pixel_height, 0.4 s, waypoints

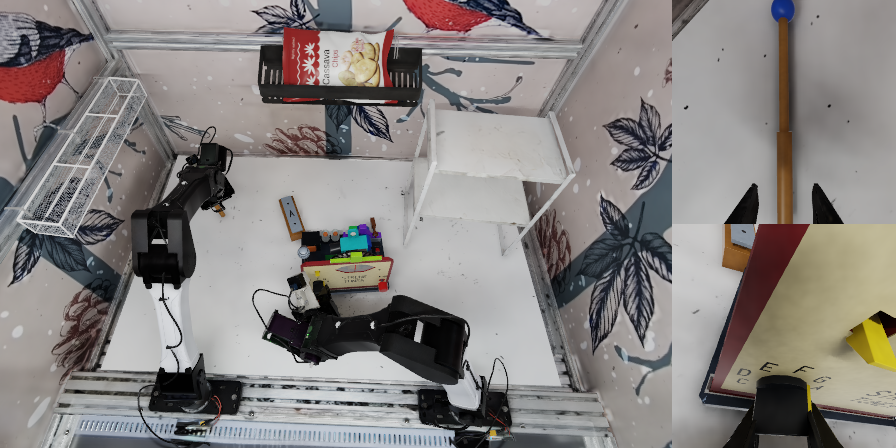R -37 876 356, 11 47 87, 89 -44 12, 30. L -366 874 655, -32 86 41, 79 0 61, 34. Camera 932, 0 84 54, 100 0 0

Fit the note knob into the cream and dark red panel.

R322292059496499531470 L213197058500500500500
